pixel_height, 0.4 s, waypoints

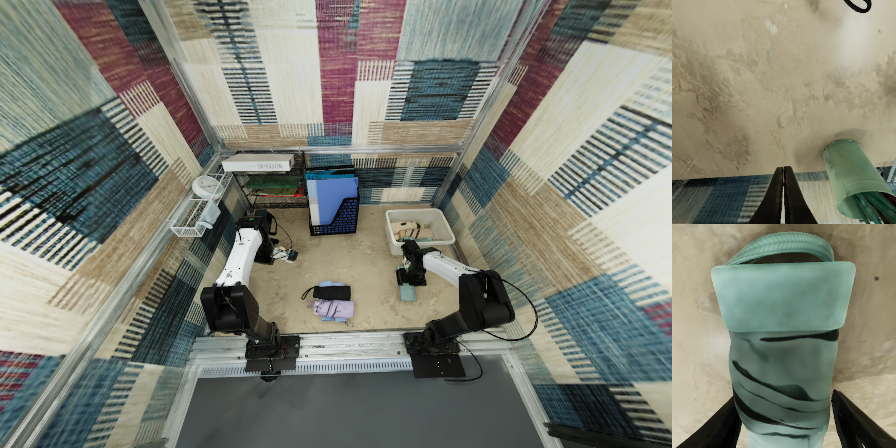R 314 864 348, 0 100 -1, 100 -1 -4, 70. L -267 712 389, -4 100 6, -16 5 -99, 0. Camera 889, -1 78 63, 100 1 0

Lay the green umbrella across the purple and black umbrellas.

R407284025500500500501 L267260185500504498500
